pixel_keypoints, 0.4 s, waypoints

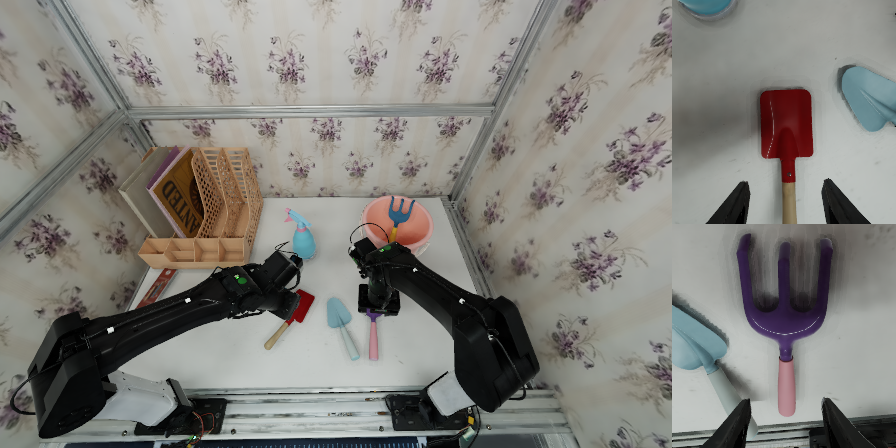R 108 242 726, 1 69 72, 100 6 -7, 50. L -134 212 724, 19 35 92, 88 35 -32, 50. Camera 795, 0 -65 -76

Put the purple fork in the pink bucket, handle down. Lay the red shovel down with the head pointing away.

R544594517526634498554637499 L435616508460639499437621500
